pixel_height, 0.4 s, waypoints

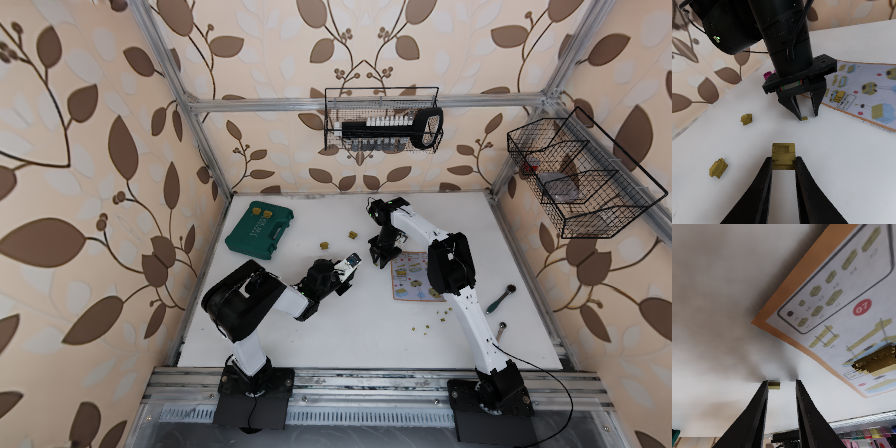R 122 865 520, -17 96 -21, 66 -5 -75, 28. L 19 801 470, 58 42 69, 62 32 -72, 24. Camera 881, -3 78 63, 100 4 0

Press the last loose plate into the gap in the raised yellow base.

R378262015504500501499 L351267081500500500476
